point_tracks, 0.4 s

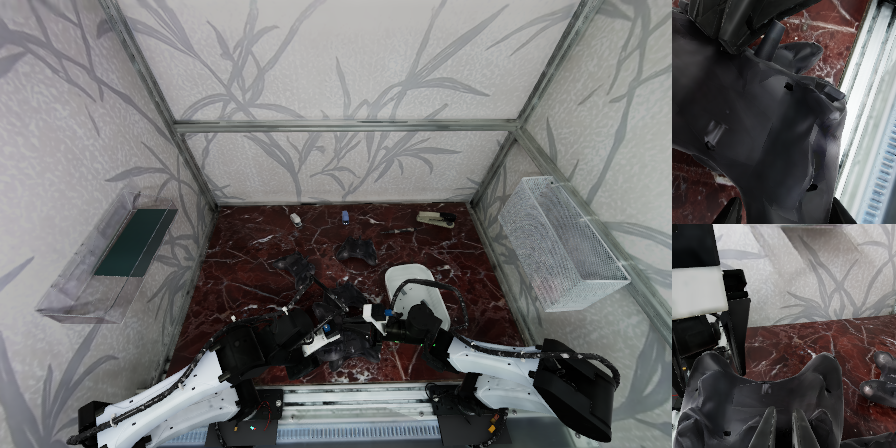R 30 259 708, -99 -6 14, 14 -76 63, 9. L -53 320 687, 48 39 79, 39 71 -59, 51. Camera 912, 0 -62 -79
0: (395.0, 330.0, 0.691)
1: (346.9, 330.0, 0.699)
2: (348.1, 318.9, 0.717)
10: (284.5, 350.8, 0.593)
11: (319.7, 366.4, 0.666)
12: (309.9, 338.4, 0.708)

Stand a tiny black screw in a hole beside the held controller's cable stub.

0: (396.1, 329.2, 0.685)
1: (347.6, 328.4, 0.692)
2: (348.8, 317.8, 0.709)
10: (284.5, 350.8, 0.593)
11: (316.9, 358.0, 0.678)
12: (312.8, 346.3, 0.696)
